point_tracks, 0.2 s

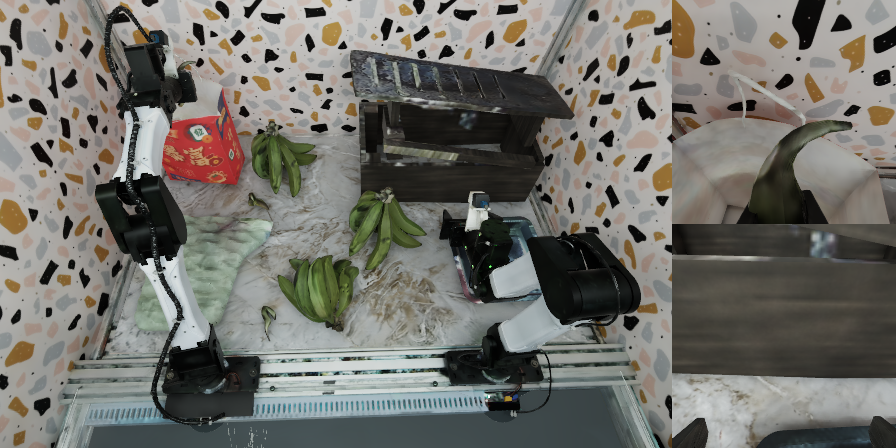R 326 -27 927, 1 -65 76, 100 -2 -4, 93. L -375 -348 887, -6 -53 84, 100 -8 3, 22. Camera 851, 0 -56 -83
0: (477.6, 246.3, 0.836)
1: (441.8, 213.9, 0.929)
2: (487.0, 213.0, 0.925)
10: (165.4, 92.3, 0.786)
11: (190.4, 80.4, 0.888)
12: (173.0, 81.5, 0.886)

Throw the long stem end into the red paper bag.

10: (156.6, 82.6, 0.767)
11: (182.1, 64.6, 0.860)
12: (164.4, 65.4, 0.859)
